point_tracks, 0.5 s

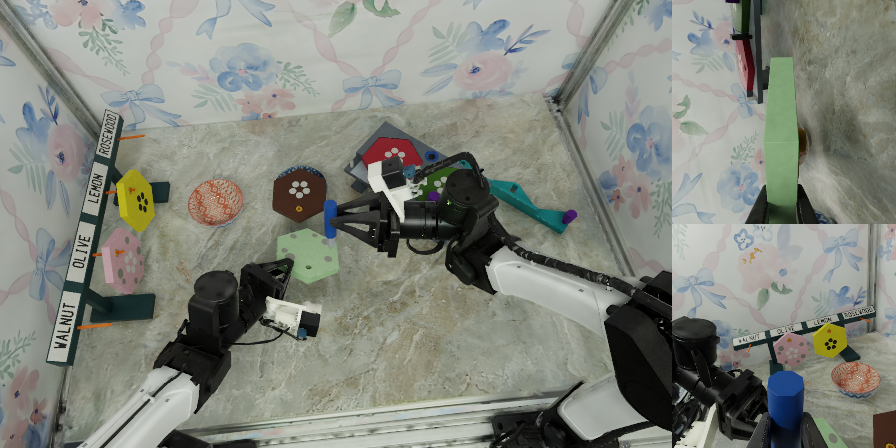R 5 -10 662, -100 -4 4, 6 -77 63, 19. L -87 78 767, 50 -48 72, -20 74 64, 15. Camera 853, -2 -47 -88
0: (418.4, 220.4, 0.657)
1: (338.5, 227.1, 0.650)
2: (339.9, 207.8, 0.675)
10: (241.8, 310.5, 0.681)
11: (285.3, 274.6, 0.779)
12: (287.8, 261.2, 0.756)

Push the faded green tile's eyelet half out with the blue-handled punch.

0: (444.1, 228.3, 0.651)
1: (372.1, 254.5, 0.693)
2: (371.8, 244.2, 0.706)
10: (240.7, 309.3, 0.680)
11: (285.6, 270.9, 0.772)
12: (287.0, 263.2, 0.759)
